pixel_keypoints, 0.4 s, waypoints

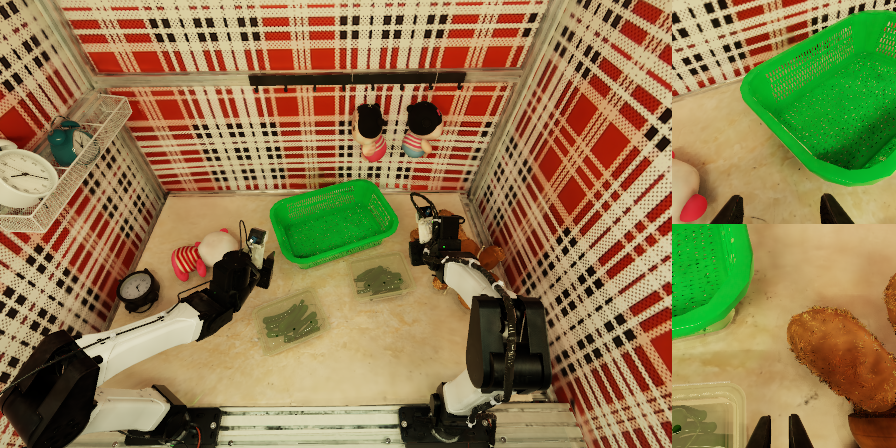R 237 65 930, -8 -8 99, 99 -13 7, 13. L -188 76 844, 19 -45 87, 95 31 -5, 45. Camera 877, -1 -64 -77

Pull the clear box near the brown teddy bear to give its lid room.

R598534507579540505585539505 L443566493471554502459542507
